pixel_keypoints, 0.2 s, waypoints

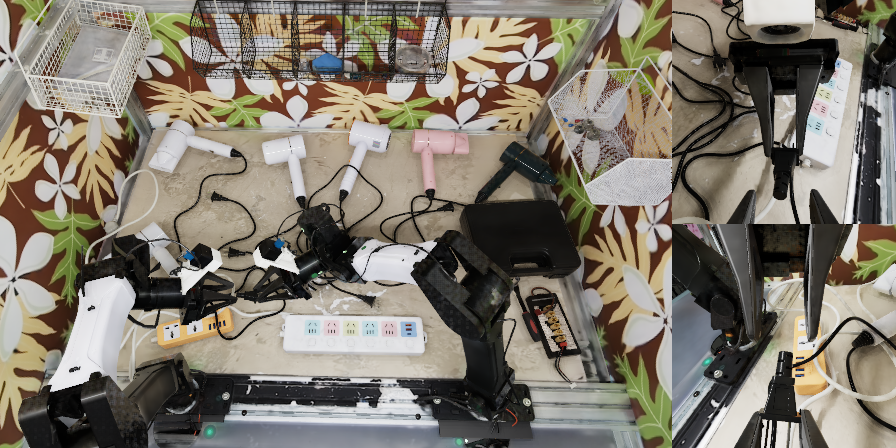R -151 141 821, -86 50 4, -34 -64 69, 24. L -209 134 786, 84 9 53, 35 66 -66, 36. Camera 898, -1 -52 -86

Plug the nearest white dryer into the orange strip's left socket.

R477560499428609510425597490 L336595523401618513399589512
